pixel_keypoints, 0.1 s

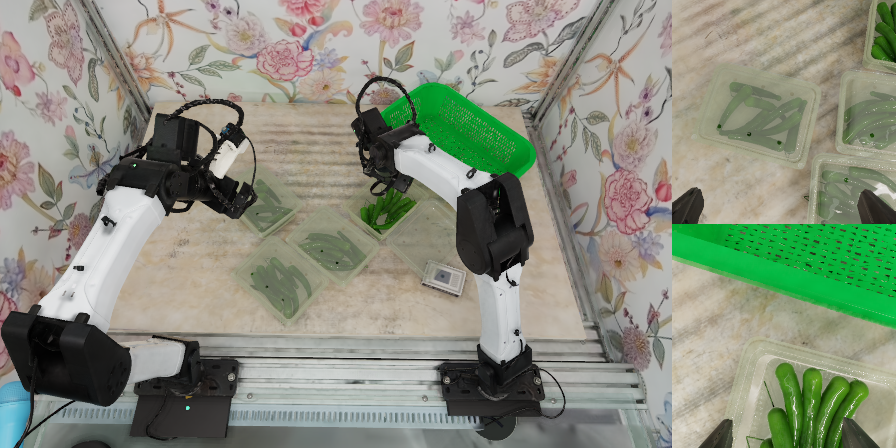R 135 -117 982, 21 6 98, 86 46 -21, 63. L -199 -71 801, 33 -3 94, 83 49 -27, 89. Camera 885, 1 -51 -86

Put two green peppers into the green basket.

R551418508541422509574445503 L360440500422466499378426501
